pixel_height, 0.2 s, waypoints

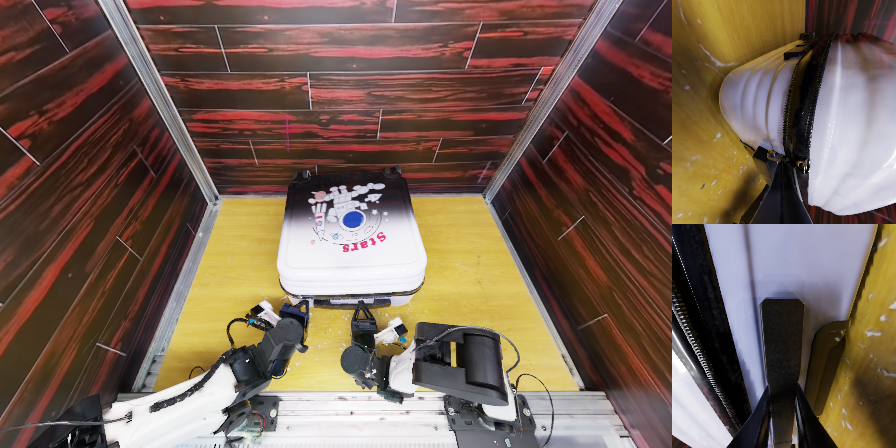R 66 728 286, -1 11 99, 0 99 -11, 23. L -90 688 279, 25 41 88, 11 -91 40, 0. Camera 797, -1 78 63, 100 1 0

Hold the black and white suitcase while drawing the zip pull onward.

R361307069500500500477 L298304109500512502500
